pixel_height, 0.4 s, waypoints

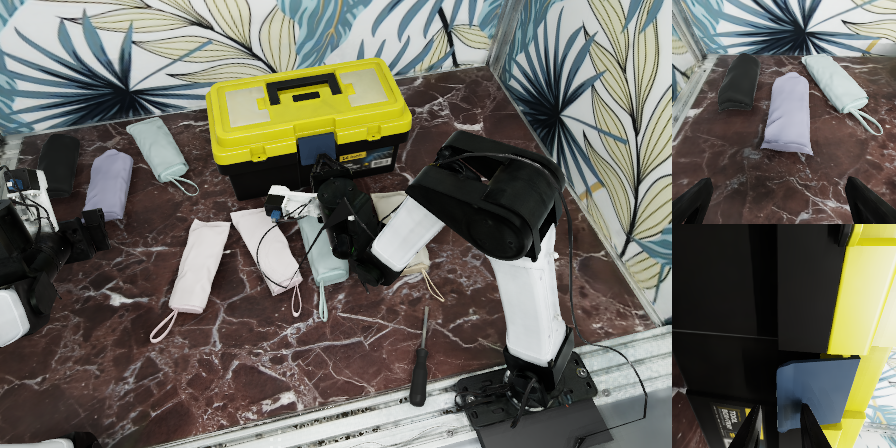R -24 614 535, -23 14 96, -6 -99 13, 28. L -432 601 407, -20 49 85, 97 -2 23, 93. Camera 722, 0 83 56, 100 0 0

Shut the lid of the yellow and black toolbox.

R322165110500498501499 L069221121500500500501
